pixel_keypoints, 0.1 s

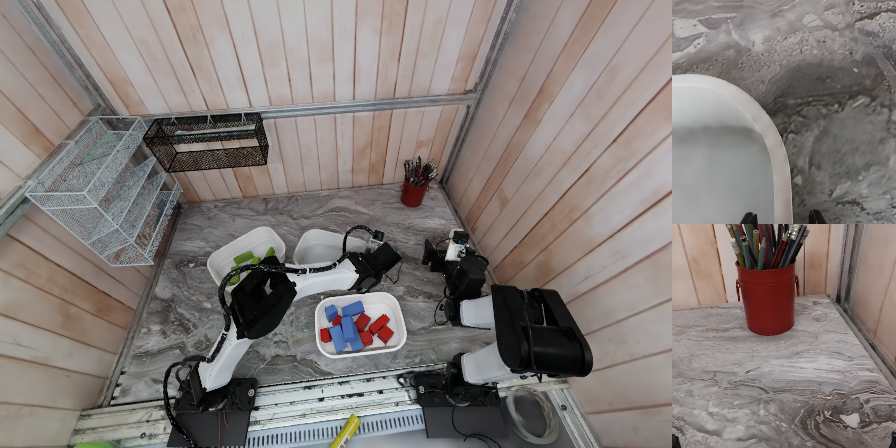R 330 60 812, 4 -65 76, 100 5 -2, 95. L 100 124 865, 10 -7 99, 94 33 -7, 24. Camera 805, -3 -63 -78

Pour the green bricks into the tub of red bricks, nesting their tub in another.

R617575500 L531567495539558494523550496
